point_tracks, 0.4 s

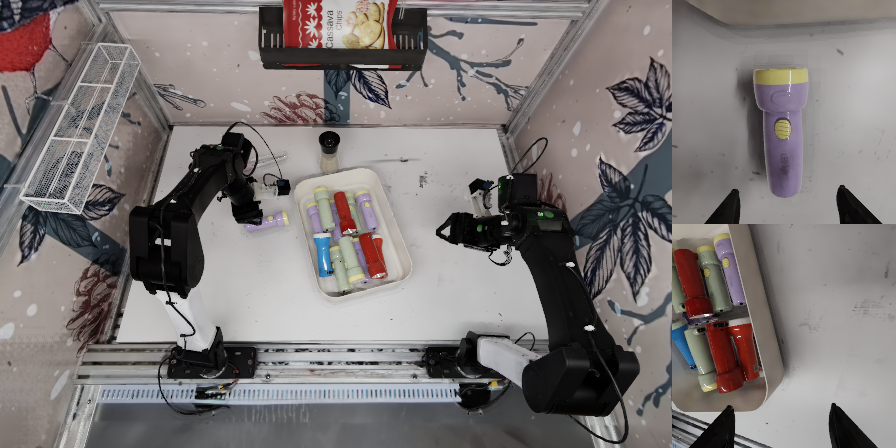R 266 25 811, -42 10 90, 90 20 39, 60. L -214 -31 936, 15 42 89, 24 86 -45, 59. Camera 911, 2 -46 -89
0: (493.4, 230.7, 0.703)
1: (437.3, 231.5, 0.796)
2: (463.9, 238.0, 0.827)
10: (238.0, 189.4, 0.828)
11: (258.2, 225.1, 0.918)
12: (254.0, 200.0, 0.953)

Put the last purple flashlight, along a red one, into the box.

0: (493.4, 230.8, 0.703)
1: (437.3, 231.6, 0.796)
2: (463.8, 238.0, 0.827)
10: (242.4, 195.6, 0.867)
11: (261.9, 227.8, 0.960)
12: (257.3, 202.8, 0.992)
